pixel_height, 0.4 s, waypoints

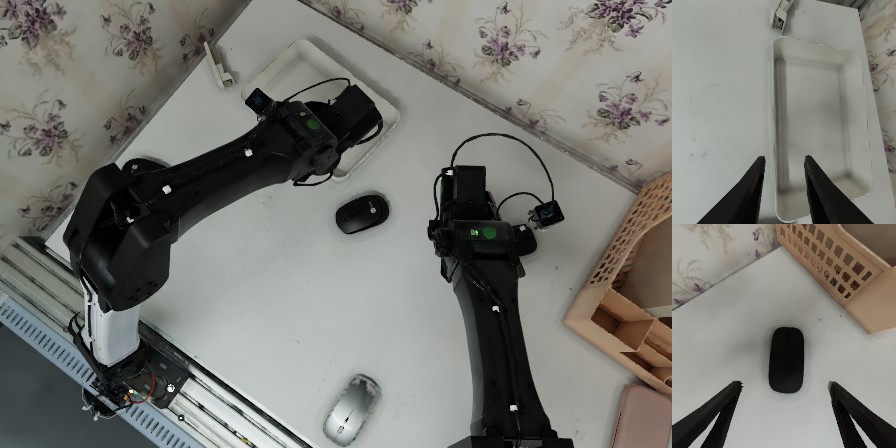R 271 727 176, 61 77 20, 30 1 -95, 90. L -58 722 351, -19 83 52, 66 -28 70, 39. Camera 809, 0 96 27, 100 0 0

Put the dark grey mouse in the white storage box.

R499241079499500500500 L297142084497497504499
